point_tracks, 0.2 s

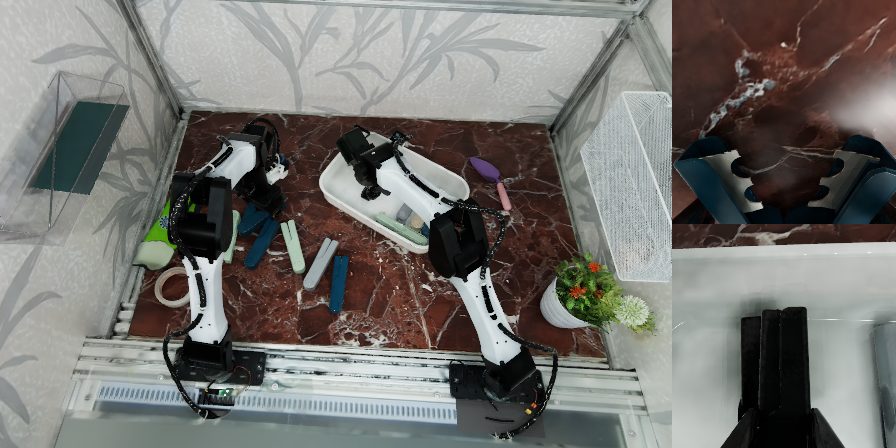R 128 -127 1081, 30 -7 95, 82 52 -22, 30. L -195 -47 1081, 0 48 88, 84 47 -25, 88. Camera 950, 1 -47 -88
0: (374.4, 174.3, 0.967)
1: (376.1, 171.9, 1.086)
2: (392.0, 181.1, 1.075)
10: (255.0, 180.5, 0.976)
11: (279.2, 215.8, 1.068)
12: (246.8, 197.2, 1.095)

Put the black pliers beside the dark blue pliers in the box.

0: (373.7, 179.6, 0.986)
1: (374.2, 177.1, 1.108)
2: (394.2, 188.2, 1.091)
10: (255.0, 180.6, 0.976)
11: (272.7, 212.1, 1.073)
12: (253.0, 200.7, 1.090)
